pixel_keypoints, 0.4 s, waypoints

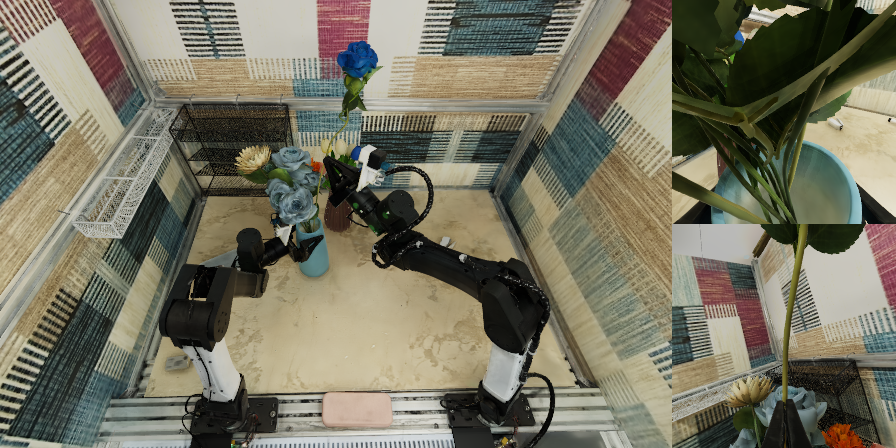R -16 -137 691, -66 -75 3, 55 -45 70, 3. L -70 15 878, 81 -46 36, 58 62 -52, 77. Camera 884, 0 -62 -78

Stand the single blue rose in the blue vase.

R523510608489456608493452599 L438539500481518513470499488
